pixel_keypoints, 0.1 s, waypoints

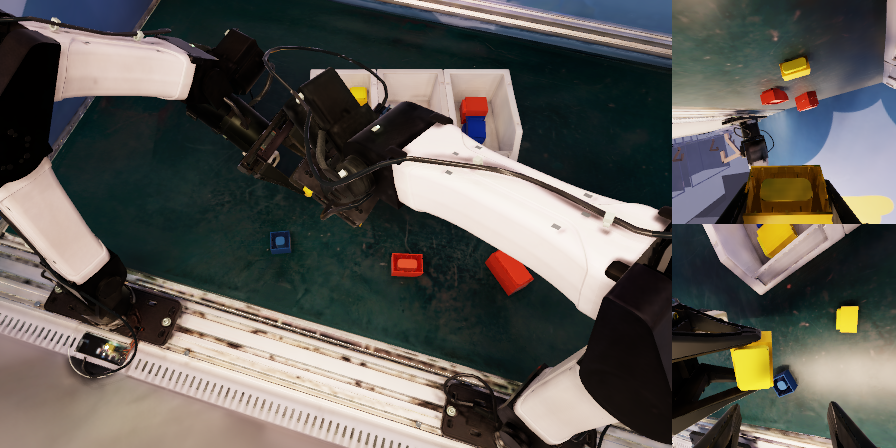R -13 -48 639, -24 7 97, 81 57 16, 58. L -45 -74 687, 77 58 25, 56 -81 14, 47. Camera 699, -1 -44 -90

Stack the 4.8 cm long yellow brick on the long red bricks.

R505416501461408497502454503 L406360514475424502467441512
